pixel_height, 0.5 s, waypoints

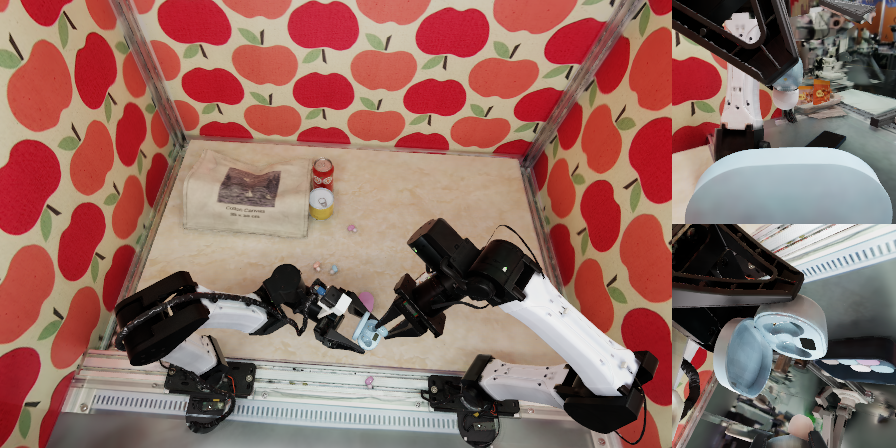R 104 683 220, -64 72 -27, 67 37 -64, 20. L 76 760 231, 86 -6 -51, -51 1 -86, 58. Camera 974, 2 84 54, 100 -2 0

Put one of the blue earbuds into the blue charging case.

R385331285498498500496 L366335213501500499487
